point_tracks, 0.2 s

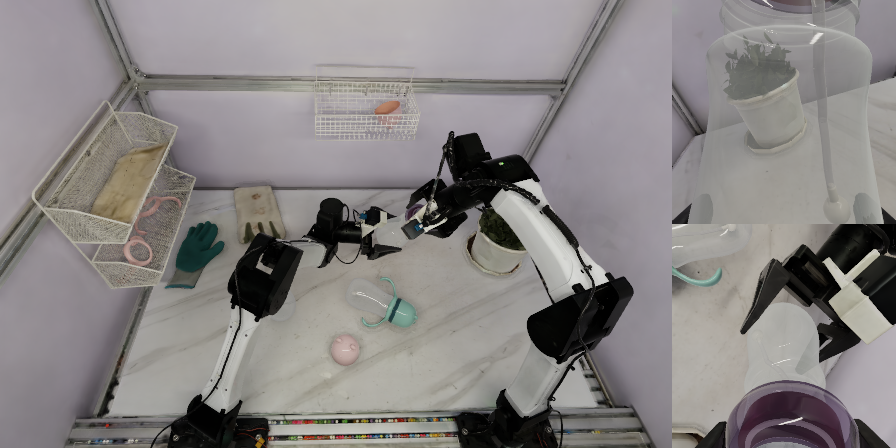R 193 -15 806, -38 29 88, -57 -82 2, 67. L 155 27 919, 100 6 1, -5 92 -40, 78. Camera 870, 2 -65 -76
0: (456.5, 198.8, 0.701)
1: (431.8, 233.3, 0.805)
2: (409.5, 201.9, 0.807)
10: (349.5, 231.9, 0.917)
11: (396.0, 252.4, 0.899)
12: (395.3, 217.4, 0.938)

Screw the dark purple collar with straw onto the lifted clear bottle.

0: (450.2, 203.4, 0.719)
1: (423.5, 232.2, 0.821)
2: (411.2, 216.1, 0.824)
10: (350.3, 231.4, 0.916)
11: (396.7, 244.9, 0.904)
12: (396.7, 224.2, 0.926)
